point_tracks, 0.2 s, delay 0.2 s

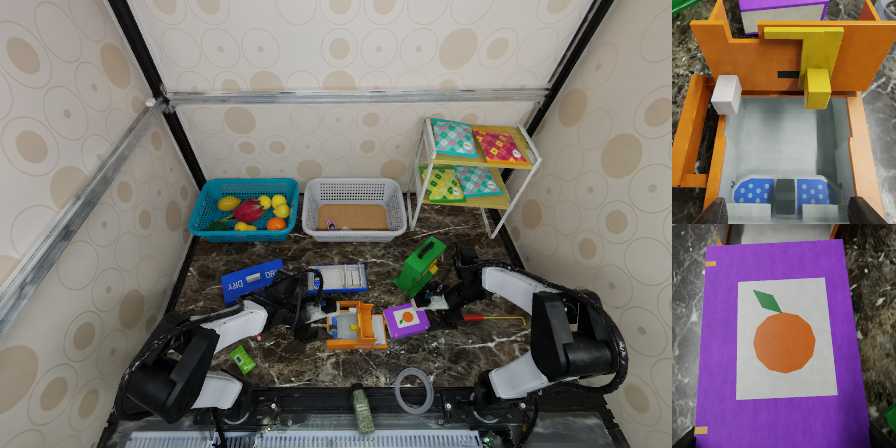R 254 259 852, -57 58 58, -18 -78 60, 80. L -22 279 829, 77 38 51, 3 77 -63, 65. Camera 875, 0 -64 -77
0: (459.3, 296.2, 0.782)
1: (431.8, 332.2, 0.822)
2: (419.1, 298.4, 0.882)
10: (291.5, 314.5, 0.768)
11: (328.5, 340.0, 0.802)
12: (327.9, 309.7, 0.856)

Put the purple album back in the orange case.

0: (452.8, 299.1, 0.789)
1: (422.2, 328.3, 0.834)
2: (414.8, 308.6, 0.871)
10: (291.1, 315.3, 0.768)
11: (327.5, 341.5, 0.802)
12: (326.9, 310.9, 0.858)
